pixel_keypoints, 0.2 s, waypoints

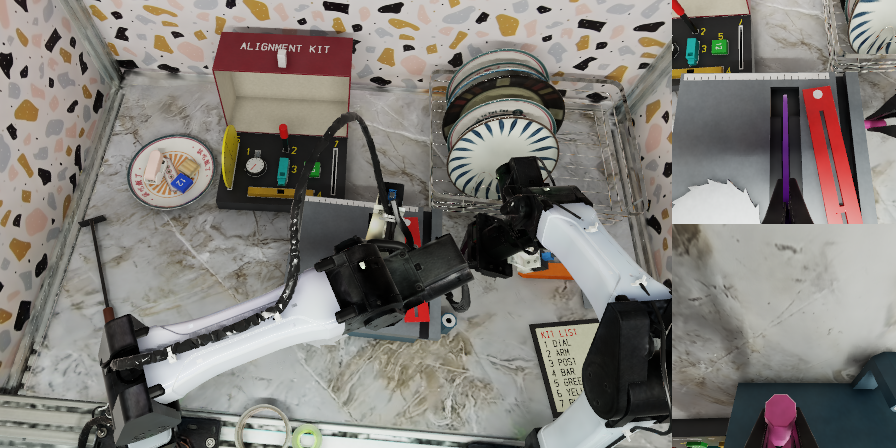R 232 66 878, -35 38 86, -11 89 -44, 15. L 66 42 716, 8 -22 97, 99 10 -5, 3. Camera 887, 1 -43 -90

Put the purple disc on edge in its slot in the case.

R667520500624546495624561503 L546583499551541499539540499
